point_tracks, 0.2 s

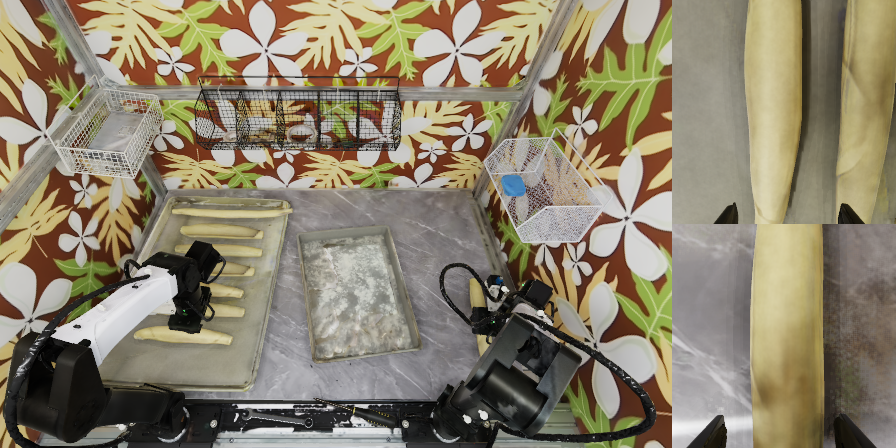R 390 261 882, 0 28 96, 99 10 -3, 54. L -348 236 815, -23 60 76, 4 -78 63, 53. Camera 881, 0 -63 -78
0: (505.3, 322.7, 0.767)
1: (469.1, 320.8, 0.883)
2: (497.4, 324.0, 0.881)
10: (188.4, 299.3, 0.723)
11: (198.4, 306.3, 0.838)
12: (189.2, 335.1, 0.792)

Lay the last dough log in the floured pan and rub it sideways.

0: (501.6, 324.3, 0.780)
1: (467.8, 321.6, 0.898)
2: (493.8, 324.5, 0.895)
10: (188.3, 299.3, 0.723)
11: (198.4, 306.1, 0.838)
12: (189.1, 335.2, 0.791)
